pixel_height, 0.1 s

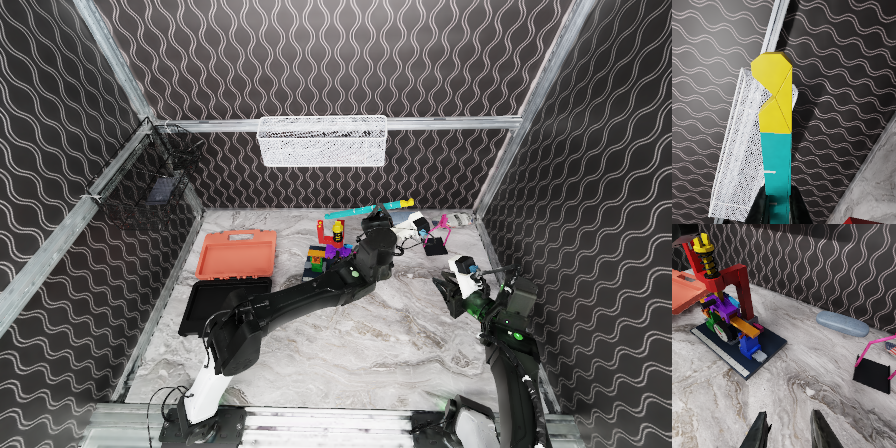R 253 648 374, -48 33 81, 86 -4 52, 28. L 103 537 515, 13 -1 99, 34 94 -4, 14. Camera 870, -2 75 66, 100 3 0

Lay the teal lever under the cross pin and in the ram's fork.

R441279222500500500501 L381214321499500501486
